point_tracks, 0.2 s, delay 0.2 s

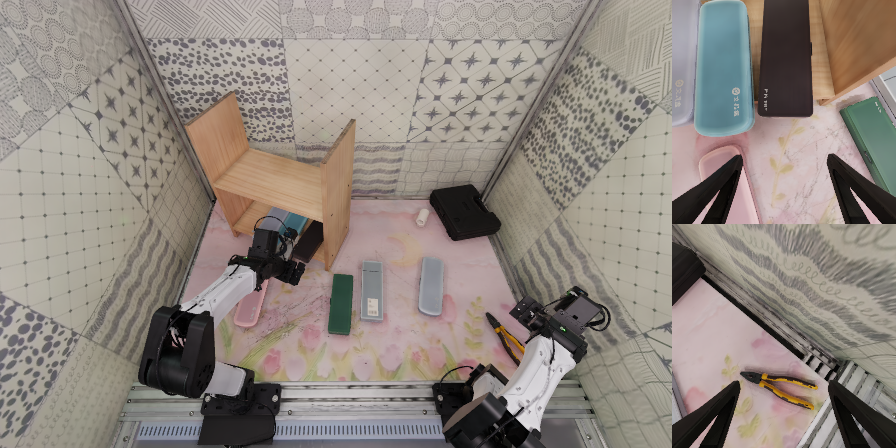R 542 258 755, 49 16 85, 64 60 -48, 92. L -147 130 907, 26 10 96, 89 35 -28, 89. Camera 898, 1 -63 -78
0: (548.4, 329.0, 0.653)
1: (521.9, 306.4, 0.782)
2: (563.9, 338.6, 0.729)
10: (271.1, 266.8, 0.792)
11: (304.2, 272.0, 0.892)
12: (275.0, 258.5, 0.923)

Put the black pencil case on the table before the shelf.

0: (548.5, 328.9, 0.653)
1: (521.8, 306.4, 0.782)
2: (563.8, 338.6, 0.729)
10: (278.4, 264.4, 0.826)
11: (309.1, 268.4, 0.926)
12: (282.7, 256.1, 0.955)
